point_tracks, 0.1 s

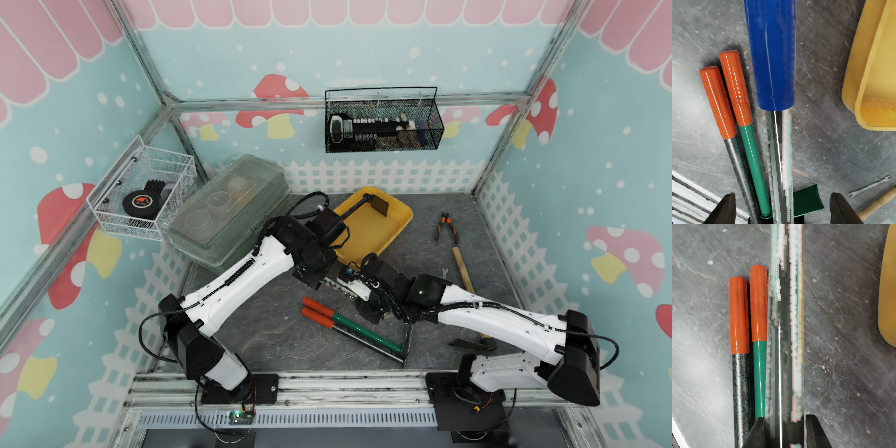R 62 206 752, -45 26 86, 54 -69 49, 20. L -40 134 744, 14 44 89, 53 -79 31, 53. Camera 882, 0 -62 -78
0: (385.5, 299.1, 0.649)
1: (355.2, 306.4, 0.742)
2: (362.6, 294.2, 0.762)
10: (311.5, 259.2, 0.638)
11: (328.5, 262.6, 0.756)
12: (313.7, 285.6, 0.733)

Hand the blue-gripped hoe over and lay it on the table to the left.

0: (385.6, 299.0, 0.649)
1: (357.1, 303.2, 0.747)
2: (360.8, 297.1, 0.757)
10: (311.3, 260.1, 0.645)
11: (327.7, 264.0, 0.762)
12: (314.3, 285.1, 0.741)
